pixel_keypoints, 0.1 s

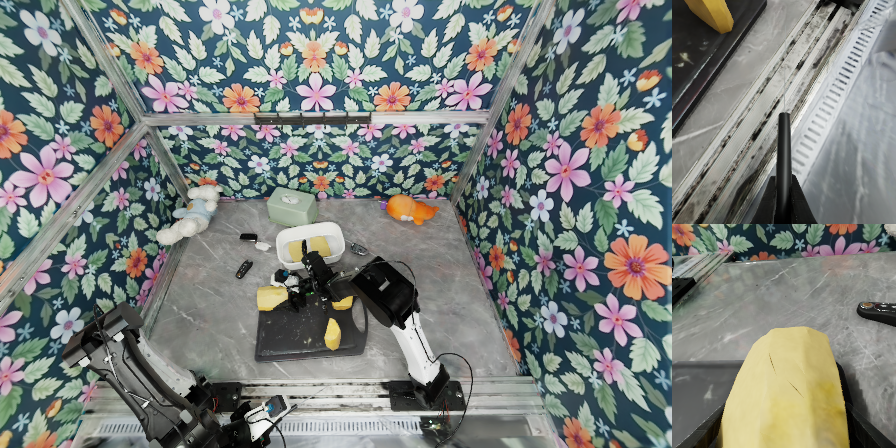R -192 241 904, -91 36 22, -12 -71 69, 76. L -143 463 652, 57 22 79, 51 66 -55, 9. Camera 889, -1 -63 -78

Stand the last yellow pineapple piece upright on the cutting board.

R474592499442628502442592495 L396821500442798504439784497
